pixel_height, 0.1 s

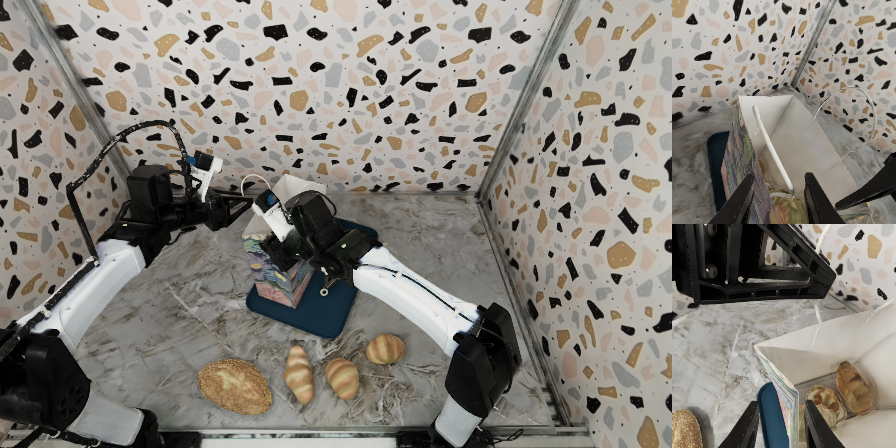R -130 601 471, -68 54 50, 60 3 80, 34. L -192 557 546, 79 26 55, 61 -34 -71, 34. Camera 879, 1 76 65, 100 -1 0

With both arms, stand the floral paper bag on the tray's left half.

R289241307501504498501 L218210330498502502501
